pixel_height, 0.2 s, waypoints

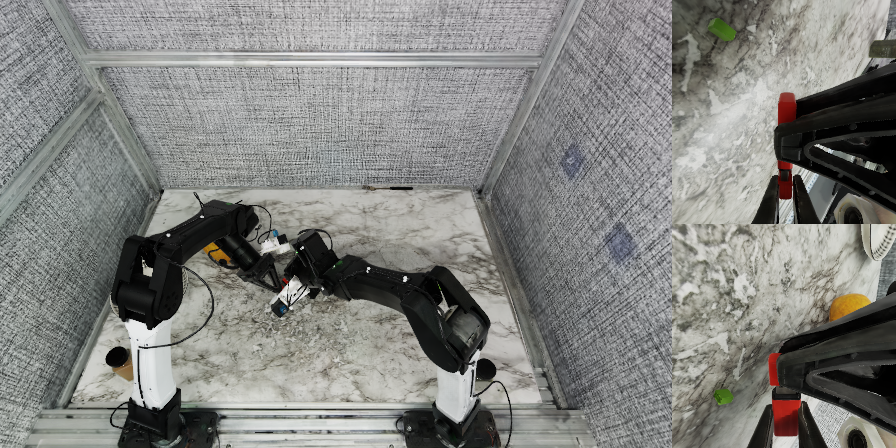R -117 784 470, -57 72 39, -62 -69 37, 16. L -152 785 439, 61 70 -37, 60 -71 -36, 7. Camera 893, 0 77 64, 100 0 0

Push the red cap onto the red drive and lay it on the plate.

R283287105494491502484 L280279112513500493493
